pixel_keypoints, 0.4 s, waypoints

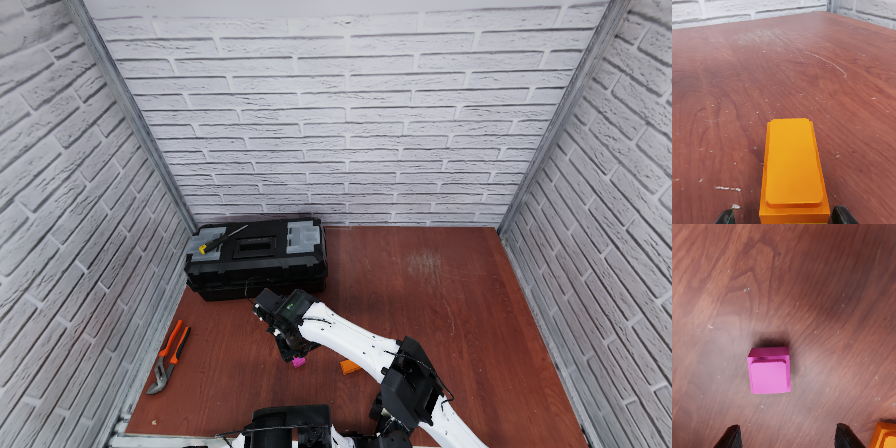R -93 322 812, -4 60 80, 90 -33 29, 48. L 165 416 791, 43 -50 75, 90 32 -29, 48. Camera 891, -3 -69 -72

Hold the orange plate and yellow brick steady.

R457669519447700515473678519 L551815495577752496555736494
